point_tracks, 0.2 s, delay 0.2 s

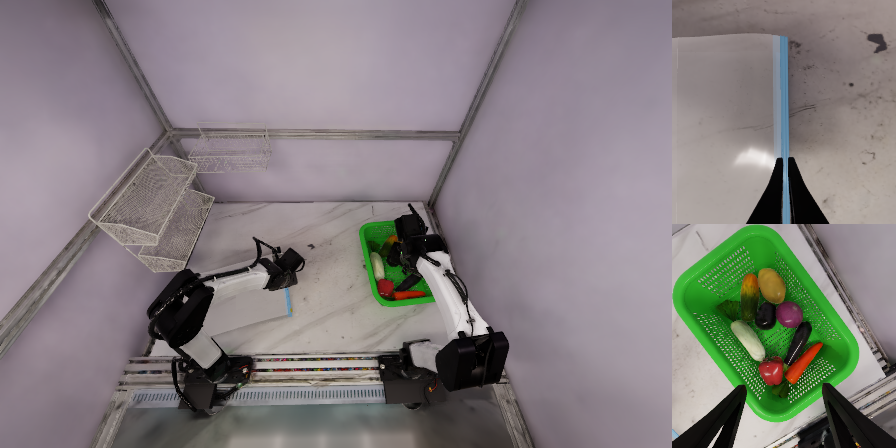R 237 128 803, 19 30 94, 88 38 -30, 77. L -199 213 928, -10 25 96, 97 -21 15, 3. Camera 911, 2 -63 -78
0: (410.7, 256.2, 0.691)
1: (393.2, 256.3, 0.817)
2: (421.3, 268.8, 0.789)
10: (280.7, 278.3, 0.813)
11: (287.4, 278.5, 0.930)
12: (281.5, 280.0, 0.927)

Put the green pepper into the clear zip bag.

0: (410.7, 256.2, 0.691)
1: (393.2, 256.3, 0.818)
2: (421.4, 268.8, 0.789)
10: (292.6, 283.2, 0.770)
11: (300.2, 282.8, 0.887)
12: (294.8, 283.8, 0.886)
